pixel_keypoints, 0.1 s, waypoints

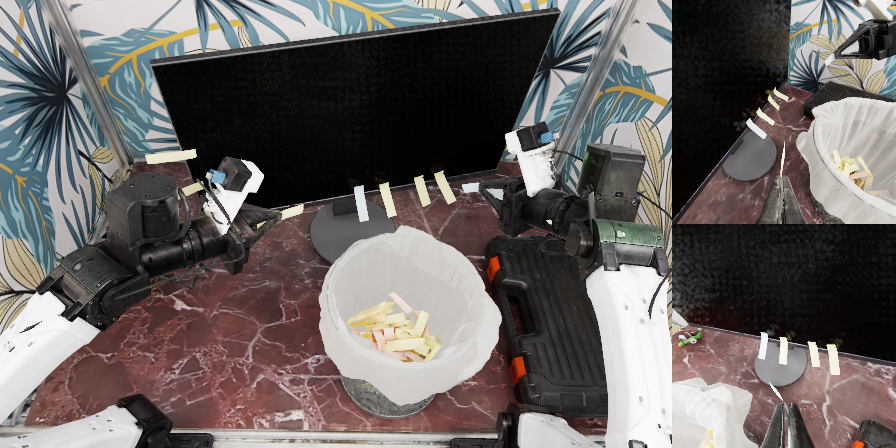R 232 -54 718, -53 -33 78, 84 -34 43, 4. L -89 -9 666, 77 -27 58, 59 64 -49, 1. Camera 867, 0 -65 -76

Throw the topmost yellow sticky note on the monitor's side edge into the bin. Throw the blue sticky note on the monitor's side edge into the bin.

R708525471635487481644481478 L392552509467512517459503513
